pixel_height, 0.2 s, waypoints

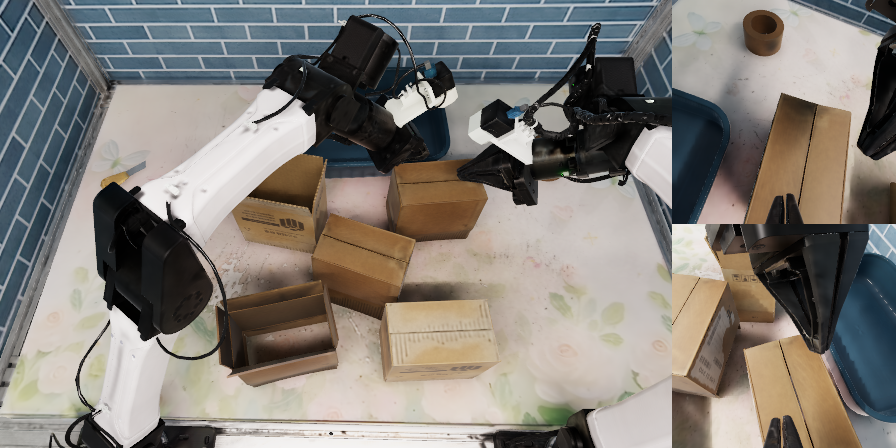R 181 516 365, -80 56 20, 21 -5 98, 0. L 116 522 408, 72 68 12, 31 -16 -94, 0. Camera 715, -2 88 48, 100 2 0

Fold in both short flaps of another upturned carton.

R447195219502500500500 L377184214500500500500
